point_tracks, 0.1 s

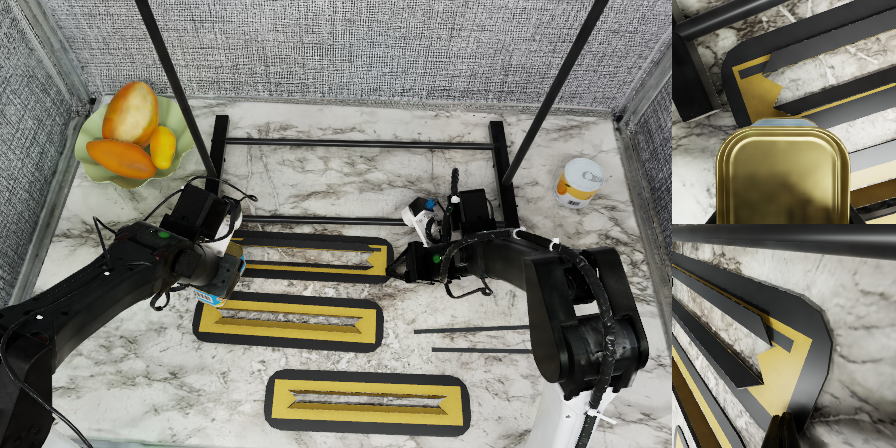R 101 83 966, -71 21 67, 70 14 70, 0. L -196 80 906, 10 19 98, 93 34 -16, 54. Camera 893, 0 -50 -87
0: (450.2, 259.6, 0.885)
1: (389.4, 270.1, 0.959)
2: (396.4, 271.0, 0.973)
10: (193.4, 263.9, 0.788)
11: (238.7, 279.9, 0.900)
12: (199.2, 264.4, 0.911)

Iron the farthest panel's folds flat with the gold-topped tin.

0: (448.6, 268.3, 0.899)
1: (392.0, 281.7, 0.978)
2: (399.5, 282.7, 0.991)
10: (201.2, 238.6, 0.807)
11: (247.3, 254.2, 0.916)
12: (216.8, 237.8, 0.931)
